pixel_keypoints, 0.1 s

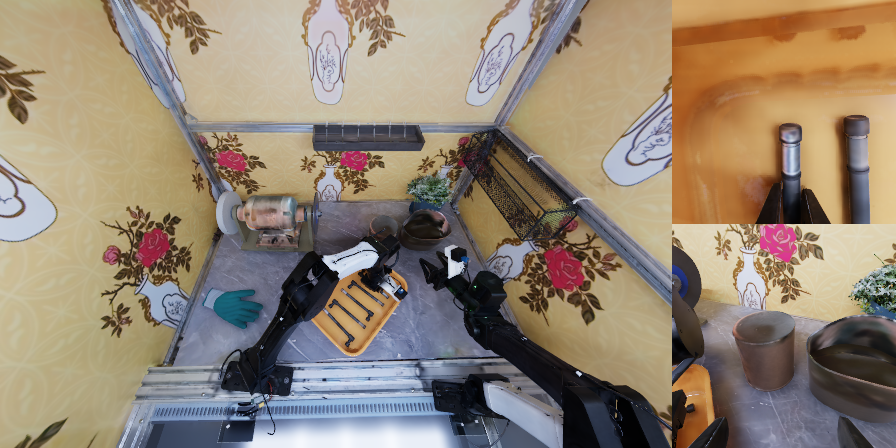R 310 114 709, -39 -58 72, 92 -30 26, 64. L 159 240 810, 24 71 66, -70 60 -39, 10. Camera 796, 0 -64 -77

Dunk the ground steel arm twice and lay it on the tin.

R623595500585557502603547498 L539563476544595479547589474
